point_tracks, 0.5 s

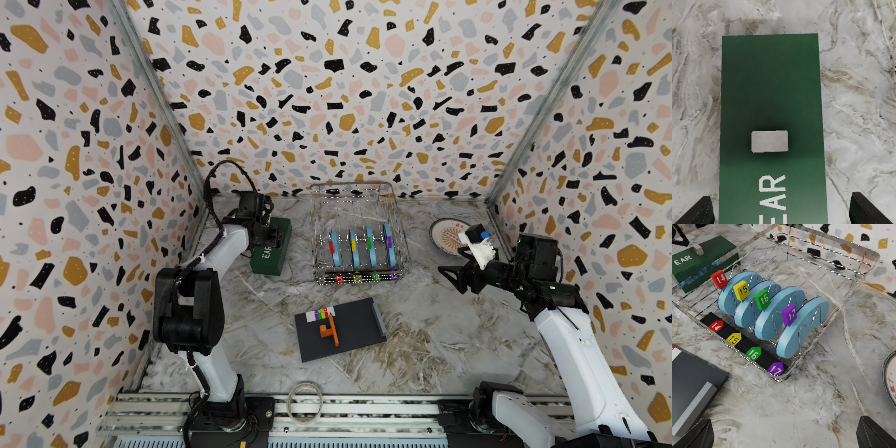R 292 92 735, -58 -17 80, 75 -49 44, 80. L -215 40 926, 5 12 99, 99 9 -6, 74. Camera 870, 2 -64 -77
0: (502.3, 275.6, 0.639)
1: (440.9, 272.0, 0.713)
2: (464.1, 250.0, 0.757)
10: (255.3, 233.1, 0.807)
11: (282.3, 238.0, 0.923)
12: (252.9, 235.2, 0.929)

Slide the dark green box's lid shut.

0: (502.3, 275.7, 0.639)
1: (440.9, 272.0, 0.713)
2: (464.1, 250.0, 0.757)
10: (248.0, 232.2, 0.774)
11: (277.9, 236.5, 0.891)
12: (245.7, 233.5, 0.897)
